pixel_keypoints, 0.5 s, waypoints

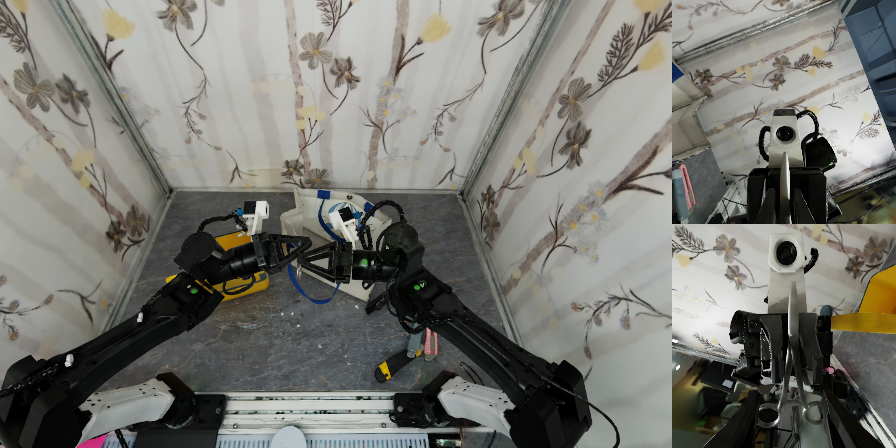R -58 74 619, -100 -5 3, 1 31 95, 48. L -64 39 631, 95 -29 9, 1 -29 -96, 13. Camera 891, 2 -63 -78

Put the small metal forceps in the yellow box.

R560590504498579574509596560 L407543512466532561465533539
